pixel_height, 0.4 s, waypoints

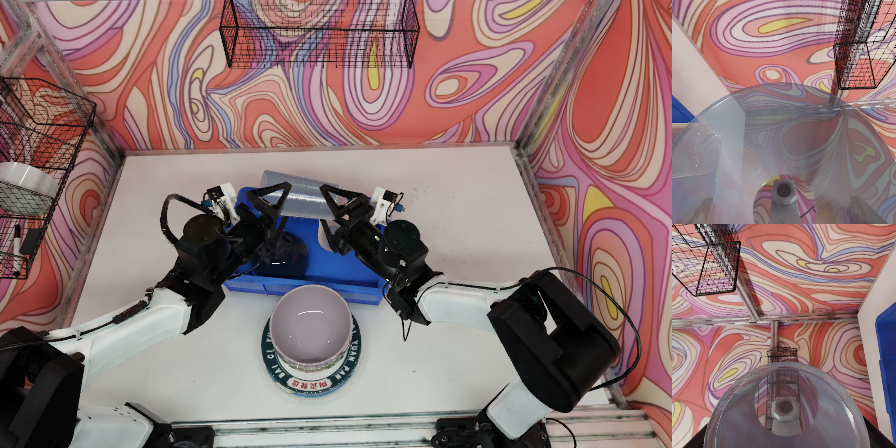R -23 606 457, -69 -7 72, -11 99 -1, 71. L -98 598 455, 58 6 81, 12 -99 -2, 76. Camera 848, 0 83 56, 100 0 0

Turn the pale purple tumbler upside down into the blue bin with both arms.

R326200256498501466459 L286205242496501467459
